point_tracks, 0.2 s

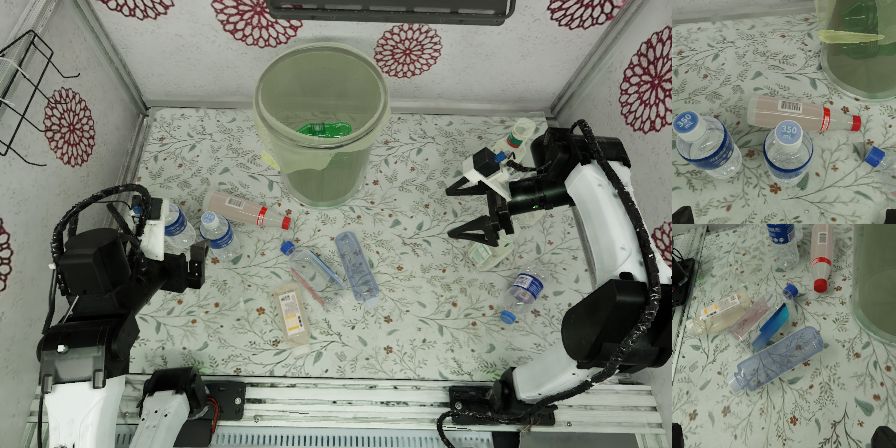R 213 -24 702, -87 20 45, 13 -79 60, 93. L -266 29 659, 12 -45 88, 98 17 -4, 93. Camera 860, 2 -44 -90
0: (528.2, 194.9, 0.649)
1: (456.8, 236.4, 0.668)
2: (453.3, 187.3, 0.736)
10: (136.9, 283.3, 0.553)
11: (210.1, 247.1, 0.657)
12: (144.7, 235.6, 0.662)

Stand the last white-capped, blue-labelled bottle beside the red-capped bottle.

done
